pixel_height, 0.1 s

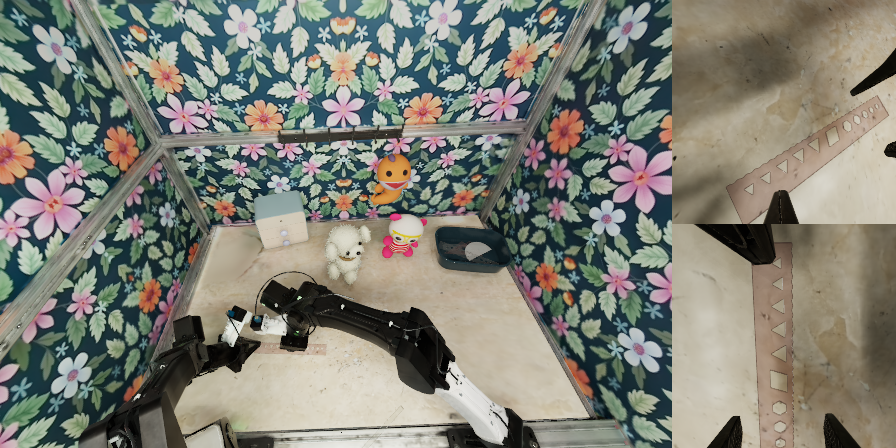R -143 766 286, -27 96 1, 5 0 100, 49. L -246 777 274, 59 67 45, 79 -38 -47, 0. Camera 824, -2 73 69, 100 3 0

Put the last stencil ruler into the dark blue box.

R293340056499501499501 L256345047
